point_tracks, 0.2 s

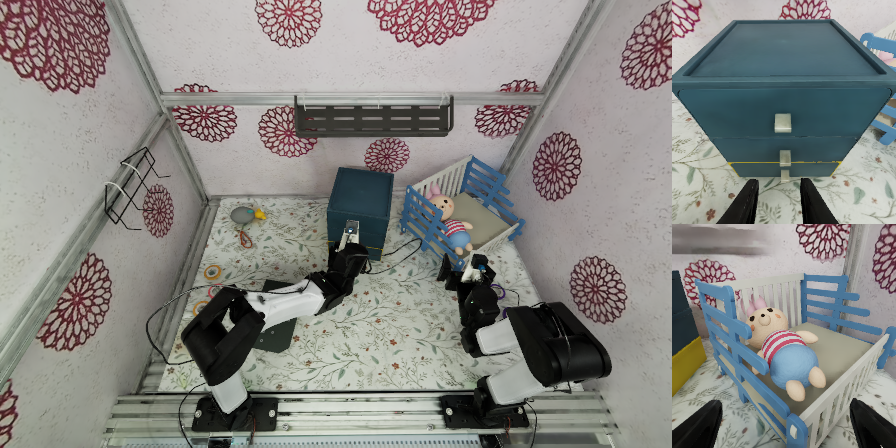R 367 104 874, 14 -74 66, 99 12 -8, 94. L 45 56 870, 18 -48 86, 98 16 -11, 31. Camera 882, 0 -64 -77
0: (469.0, 297.2, 0.795)
1: (442.9, 257.5, 0.879)
2: (483.0, 262.6, 0.869)
10: (345.5, 269.0, 0.767)
11: (360.4, 245.1, 0.867)
12: (343.0, 242.1, 0.873)

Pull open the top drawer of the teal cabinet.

10: (346.9, 268.0, 0.766)
11: (361.2, 243.8, 0.866)
12: (343.8, 241.0, 0.871)
